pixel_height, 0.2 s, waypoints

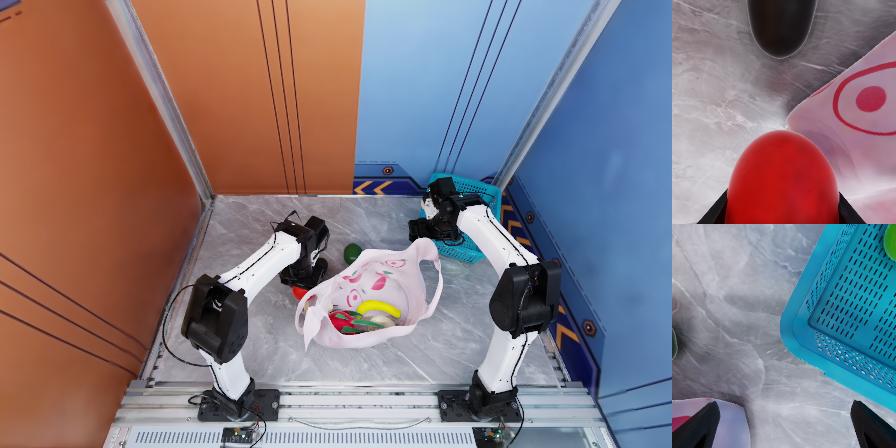R 287 748 558, -5 94 33, 100 2 10, 95. L -87 783 401, -1 100 -2, 96 1 -29, 58. Camera 905, 1 78 63, 100 -1 0

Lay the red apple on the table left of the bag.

R419245173487474510501 L289294125501494500495
